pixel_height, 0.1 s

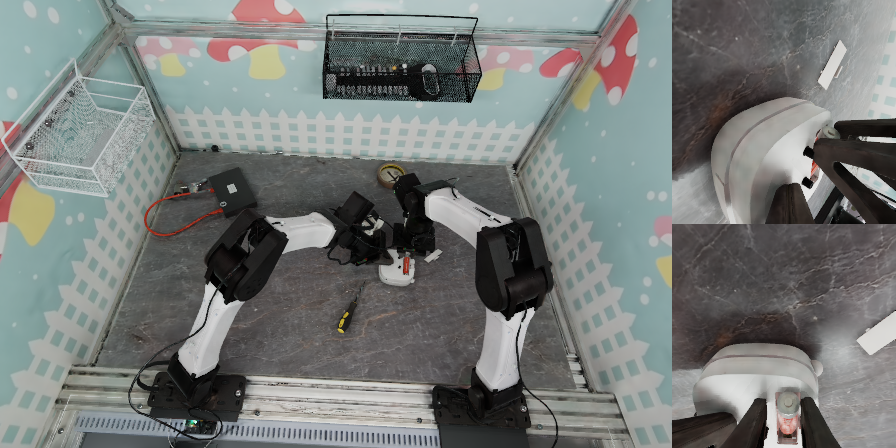R 205 817 470, -1 100 1, 99 1 -14, 20. L 156 825 455, 75 65 -10, 65 -76 -7, 2. Camera 875, 2 82 57, 100 -2 0

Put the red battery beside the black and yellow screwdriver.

R408256052498501499499 L383268025495498509502
